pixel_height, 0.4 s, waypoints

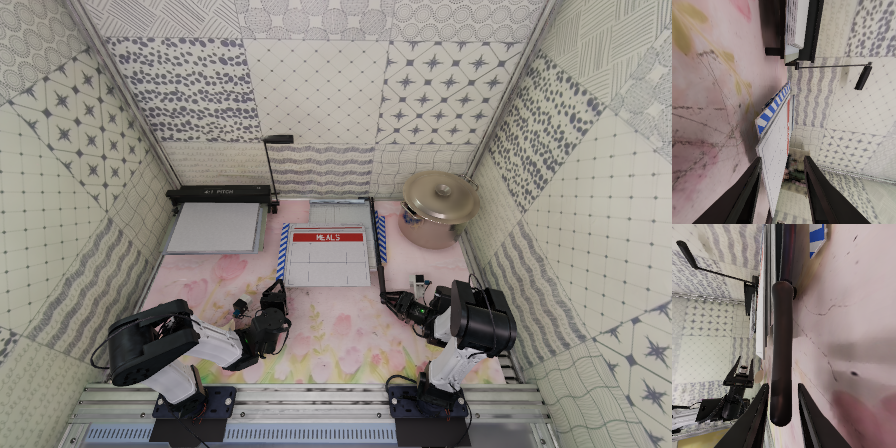R 167 846 395, -79 27 55, 32 95 0, 32. L -160 793 400, 5 23 97, 1 -97 23, 45. Camera 888, 1 77 64, 100 -1 0

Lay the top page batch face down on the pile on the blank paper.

R385298043500500500499 L323297050508494501501
